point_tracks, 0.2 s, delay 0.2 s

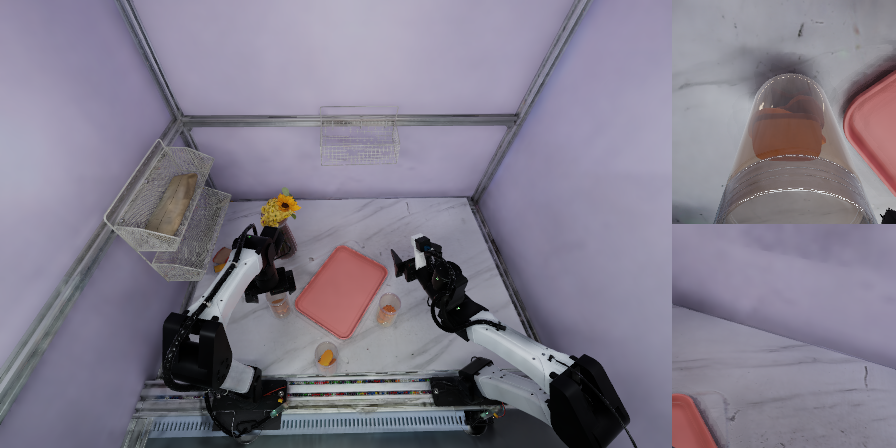R 216 71 821, -31 -64 71, 93 -34 10, 94. L -188 213 828, 1 65 76, 96 -22 18, 93. Camera 899, 0 -63 -78
0: (430.5, 279.1, 0.736)
1: (390.8, 254.6, 0.815)
2: (425.6, 241.1, 0.827)
10: (265.5, 274.5, 0.737)
11: (292.1, 290.0, 0.838)
12: (254.4, 299.9, 0.818)

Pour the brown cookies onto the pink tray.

0: (430.5, 279.1, 0.736)
1: (390.8, 254.6, 0.815)
2: (425.6, 241.2, 0.827)
10: (266.4, 273.5, 0.741)
11: (293.0, 288.7, 0.842)
12: (255.4, 298.6, 0.823)
